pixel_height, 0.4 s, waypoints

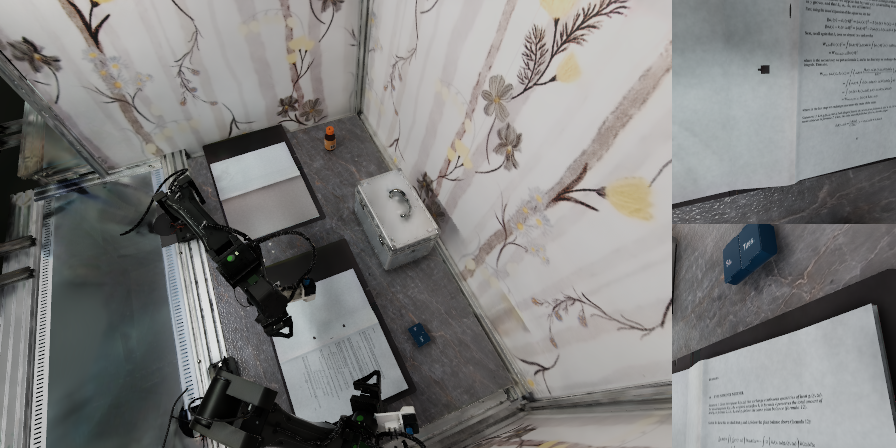R 108 940 67, 44 57 70, 20 70 -69, 95. L -129 872 218, 31 91 -28, 36 -39 -85, 72. Camera 1012, 0 86 50, 100 0 0

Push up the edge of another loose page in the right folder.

R379395055504496498501 L290353174462502487502
